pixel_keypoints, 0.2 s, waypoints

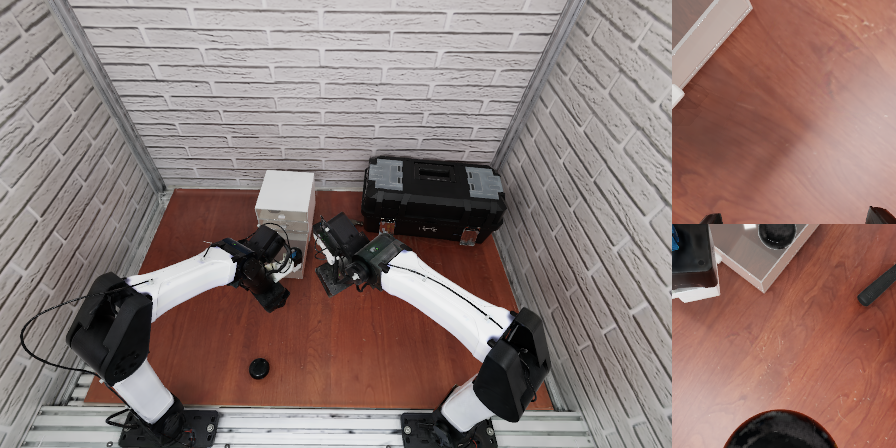R -2 116 788, -27 23 94, 83 -43 35, 50. L -165 184 887, 15 49 86, 66 60 -45, 64. Camera 884, 1 -63 -78

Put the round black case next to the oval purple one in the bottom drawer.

R517564479489581482510562479 L418603460447638469423605468
